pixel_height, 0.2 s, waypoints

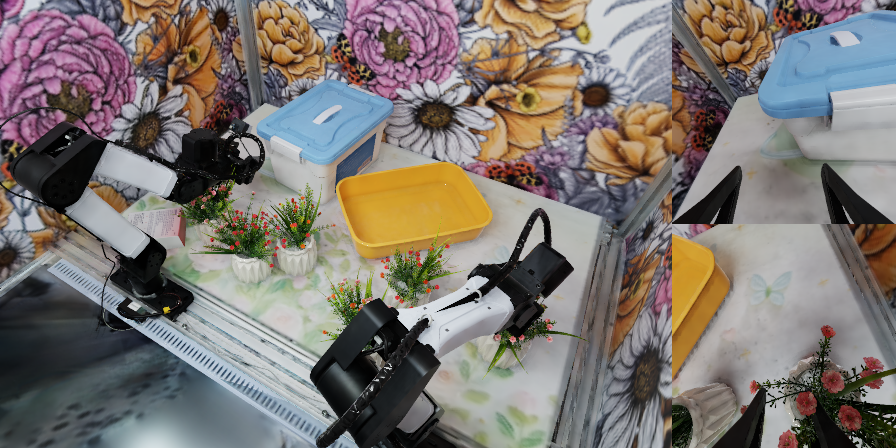R 312 686 445, 32 79 53, 69 19 -70, 35. L -225 669 877, 40 30 87, 84 25 -48, 74. Camera 810, 0 73 69, 100 0 0

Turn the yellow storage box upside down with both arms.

R501289151524511510518 L258167128494533539491
